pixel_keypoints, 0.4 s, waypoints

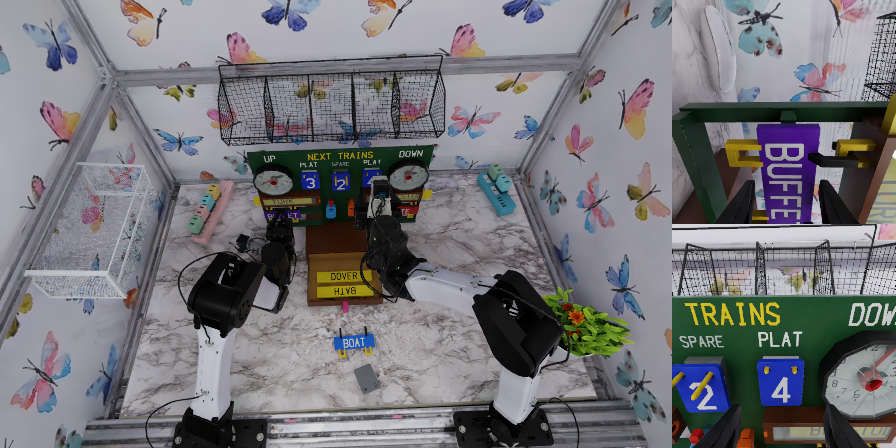R 91 -77 885, -2 -82 57, 100 -3 0, 59. L -147 -17 1035, -3 -82 58, -1 -58 -82, 43. Camera 945, -2 -57 -82

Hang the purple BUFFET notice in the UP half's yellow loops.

R543515500521452500556451500 L445562483445495487447512482
